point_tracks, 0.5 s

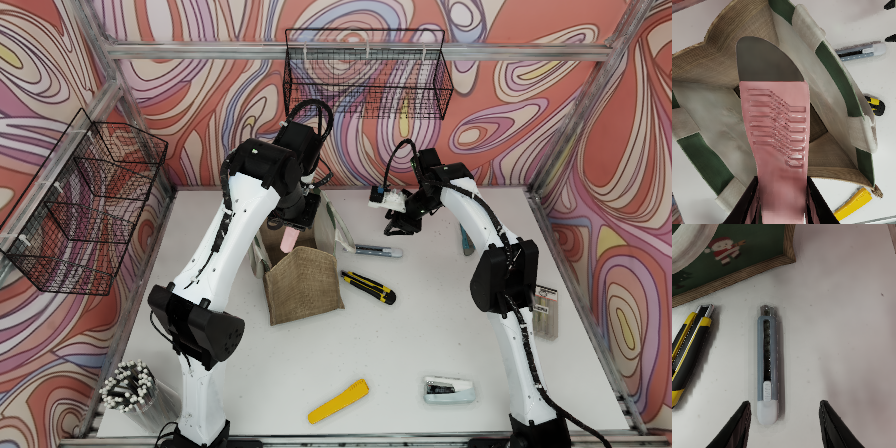R 139 2 1005, -53 42 74, 16 -80 57, 50. L -82 -8 783, 3 32 95, 96 26 -12, 30. Camera 888, 0 -63 -77
0: (421.0, 203.3, 0.916)
1: (388.2, 235.7, 0.984)
2: (390.3, 213.9, 1.025)
10: (286.8, 197.6, 0.669)
11: (307.3, 223.3, 0.780)
12: (284.1, 216.9, 0.785)

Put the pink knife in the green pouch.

0: (416.6, 209.9, 0.933)
1: (384.8, 244.1, 0.991)
2: (385.5, 223.2, 1.037)
10: (277.8, 186.0, 0.680)
11: (293.1, 208.4, 0.795)
12: (284.1, 205.7, 0.797)
